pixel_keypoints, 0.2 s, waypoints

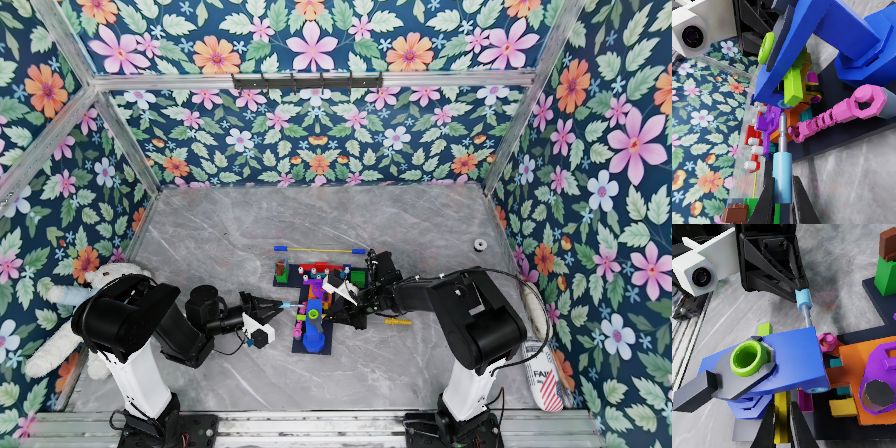R -17 228 868, -87 39 30, 7 -51 86, 10. L -147 209 887, 89 -15 42, -2 93 38, 13. Camera 883, -1 -62 -78

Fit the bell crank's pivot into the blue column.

R537613501494641507494632497 L394642500443628497442618502
